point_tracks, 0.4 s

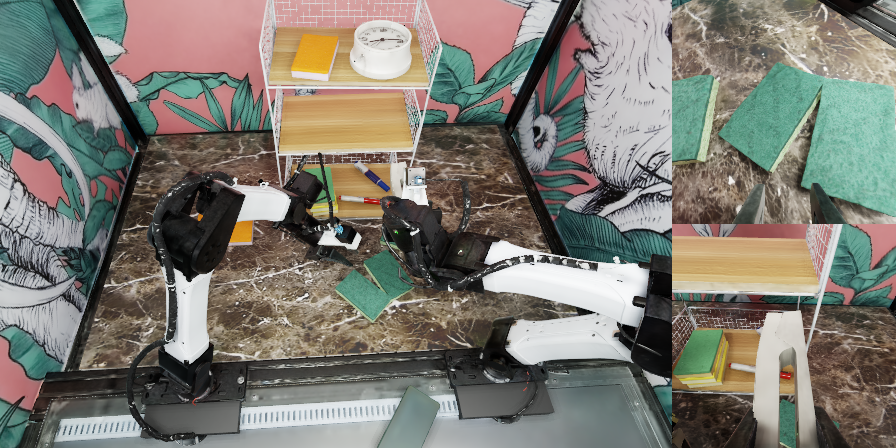R 136 -46 770, -4 -59 81, 100 -6 0, 33. L 32 76 894, 78 54 32, -42 83 -37, 28. Camera 838, 0 -57 -82
0: (416.4, 238.1, 0.673)
1: (390.8, 201.9, 0.770)
2: (417.4, 200.4, 0.770)
10: (308.5, 229.1, 0.857)
11: (345.6, 265.9, 0.885)
12: (354.1, 248.0, 0.904)

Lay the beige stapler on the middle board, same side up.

0: (396.7, 223.5, 0.644)
1: (383.4, 184.1, 0.737)
2: (393.9, 184.1, 0.737)
10: (306.2, 236.7, 0.860)
11: (342.9, 277.1, 0.864)
12: (353.2, 260.1, 0.887)
